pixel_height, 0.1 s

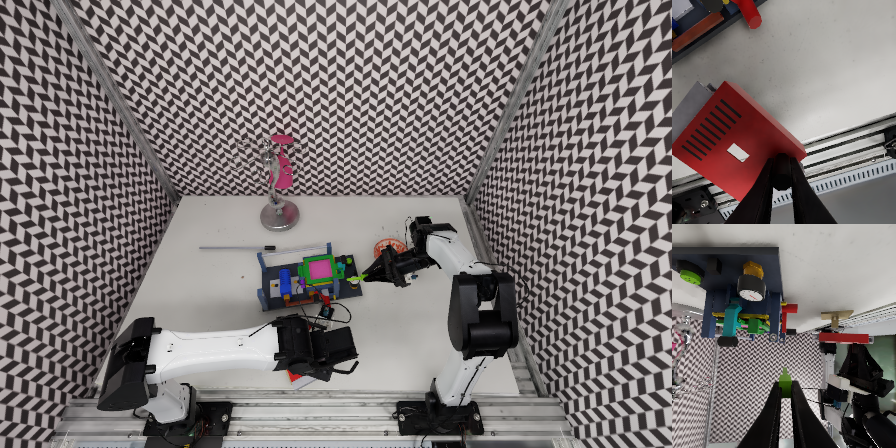R 80 727 415, -87 49 -7, 11 6 -99, 11. L -52 773 212, 8 97 22, 95 0 -32, 16. Camera 880, -1 77 63, 100 1 0

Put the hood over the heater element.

R368276153500500500489 L310359102502494501484
